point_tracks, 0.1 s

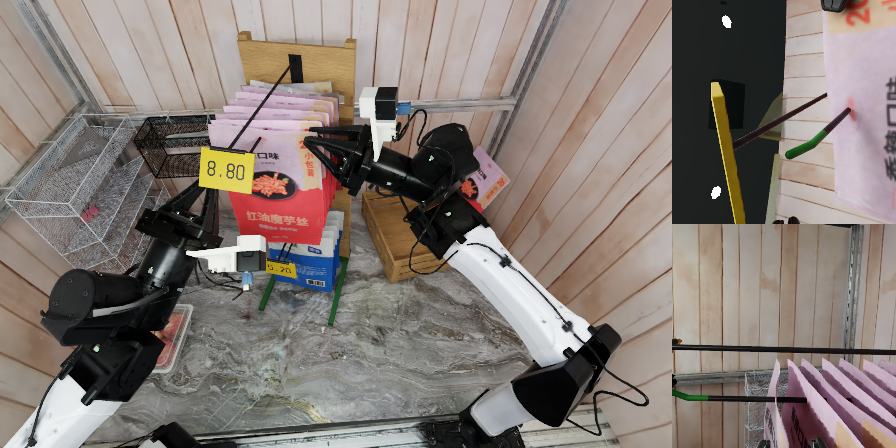R -32 -126 483, -93 -37 -8, 25 -75 62, 19. L -170 -55 435, 38 -91 14, 4 17 98, 2. Camera 858, -1 -66 -75
0: (388.6, 169.9, 0.493)
1: (310.9, 146.8, 0.471)
2: (318.4, 131.5, 0.495)
10: (167.8, 266.6, 0.418)
11: (212.1, 185.2, 0.446)
12: (205.1, 180.3, 0.424)

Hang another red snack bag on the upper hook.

0: (413.5, 177.4, 0.497)
1: (336.9, 156.4, 0.479)
2: (343.0, 141.7, 0.505)
10: (179.2, 267.7, 0.436)
11: (215.9, 186.2, 0.456)
12: (208.4, 182.5, 0.434)
